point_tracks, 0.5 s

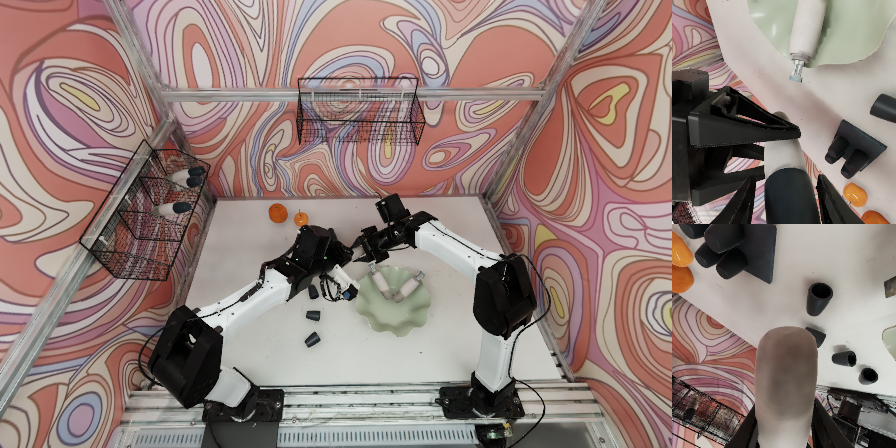R 54 88 878, -70 39 60, 40 91 -13, 33. L 26 91 844, 56 -7 83, -63 60 48, 45. Camera 896, -1 -63 -78
0: (386.4, 239.1, 0.806)
1: (350.5, 245.6, 0.881)
2: (357.8, 261.8, 0.875)
10: (319.7, 263.5, 0.745)
11: (337.8, 262.0, 0.860)
12: (352.5, 249.5, 0.829)

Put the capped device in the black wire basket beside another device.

0: (386.4, 239.1, 0.806)
1: (352.8, 250.6, 0.879)
2: (355.5, 256.8, 0.877)
10: (319.5, 263.9, 0.746)
11: (342.4, 258.4, 0.851)
12: (346.9, 254.6, 0.841)
